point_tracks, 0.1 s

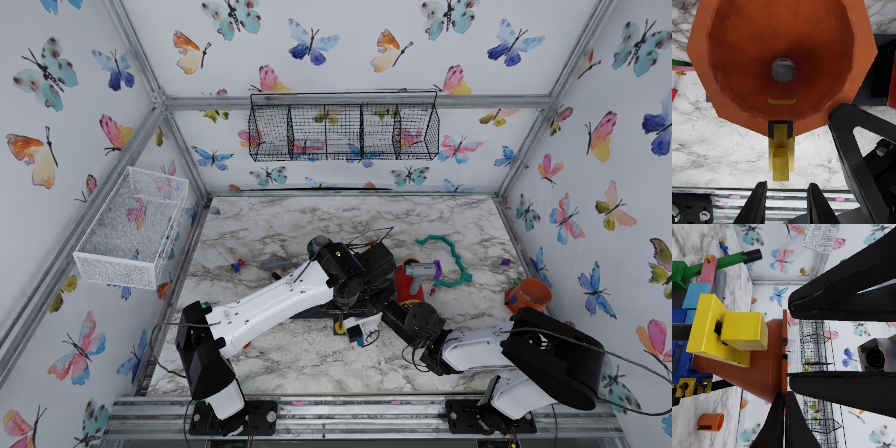R 57 154 777, -71 -54 45, 0 -64 -77, 4. L 18 182 734, 1 40 91, 100 -3 0, 30. Camera 881, 0 -63 -77
0: (397.2, 318.3, 0.723)
1: (358.5, 287.9, 0.786)
2: (359.0, 283.3, 0.768)
10: (344.6, 291.0, 0.624)
11: (354.4, 301.3, 0.734)
12: (333.2, 301.9, 0.733)

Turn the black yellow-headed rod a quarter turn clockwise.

0: (397.6, 318.5, 0.722)
1: (358.7, 287.6, 0.783)
2: (359.2, 283.7, 0.767)
10: (343.7, 291.5, 0.635)
11: (353.3, 301.4, 0.745)
12: (332.6, 302.2, 0.745)
